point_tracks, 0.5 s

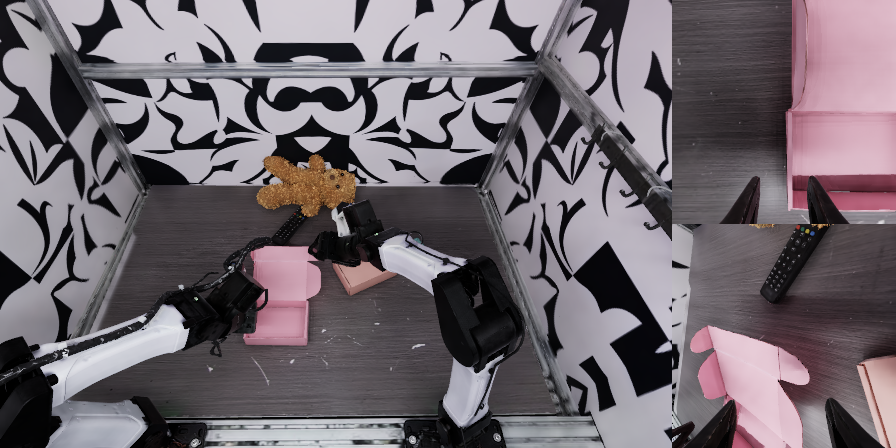R -33 71 909, -62 16 77, 78 23 58, 65. L -221 206 836, -3 15 99, 100 4 3, 36. Camera 878, 1 -63 -78
0: (354.3, 247.2, 0.816)
1: (309.0, 249.1, 0.884)
2: (336.0, 255.4, 0.933)
10: (226.8, 318.6, 0.718)
11: (252.7, 313.6, 0.837)
12: (228.4, 312.8, 0.836)

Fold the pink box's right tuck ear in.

0: (354.1, 247.7, 0.817)
1: (308.2, 249.2, 0.883)
2: (335.3, 255.4, 0.934)
10: (228.0, 319.1, 0.725)
11: (252.6, 313.9, 0.844)
12: (230.8, 313.3, 0.843)
